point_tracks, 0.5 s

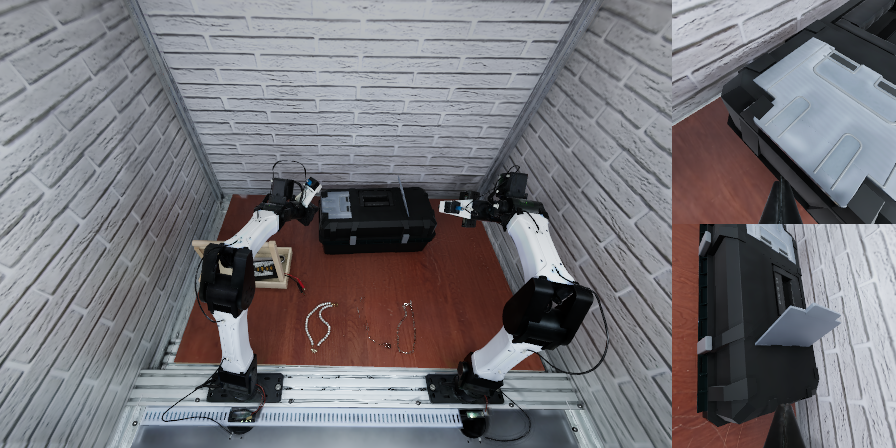R 331 -52 830, -65 -13 75, 9 -99 -9, 0. L -75 -52 960, 54 -8 84, 74 52 -43, 0. Camera 891, 1 -63 -78
0: (485.4, 210.7, 0.740)
1: (443.4, 210.4, 0.831)
2: (444.2, 203.9, 0.829)
10: (292.1, 210.6, 0.860)
11: (317.0, 210.9, 0.956)
12: (313.0, 208.1, 0.965)

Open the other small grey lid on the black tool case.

10: (292.5, 209.6, 0.861)
11: (317.2, 209.5, 0.957)
12: (313.2, 206.7, 0.966)
